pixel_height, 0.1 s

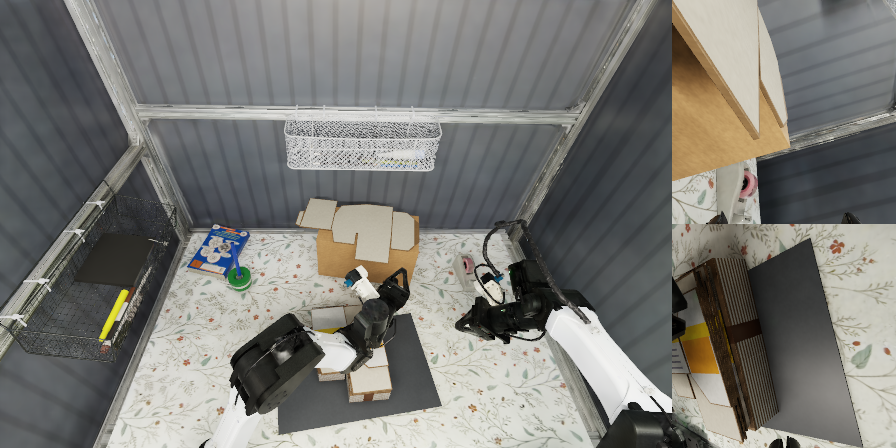R 291 731 372, -55 79 26, 78 60 -17, 0. L 159 727 502, 46 0 89, 29 -95 -15, 51. Camera 902, 0 72 69, 100 0 0

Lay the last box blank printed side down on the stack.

L391272174493503488489
